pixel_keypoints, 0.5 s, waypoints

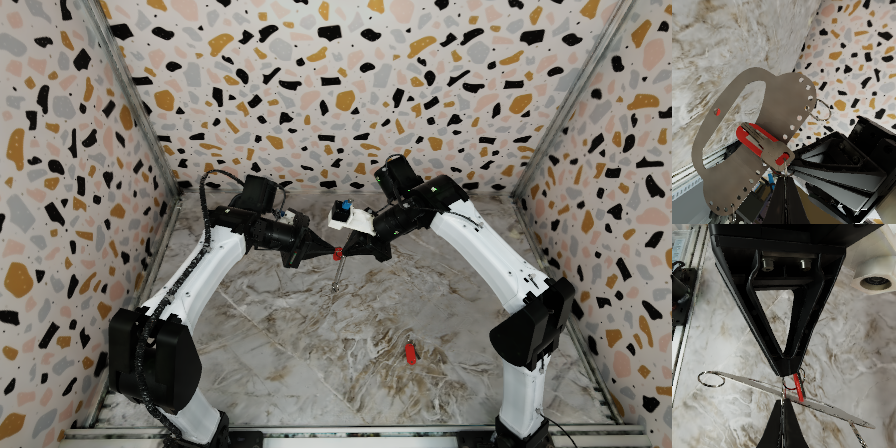R 26 57 761, -70 48 53, 1 -74 68, 2. L -15 52 759, 88 24 42, 41 -83 -38, 2. Camera 875, 2 -64 -77

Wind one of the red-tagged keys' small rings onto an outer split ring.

R556499498512543501512534495 L439520521493538518490546518
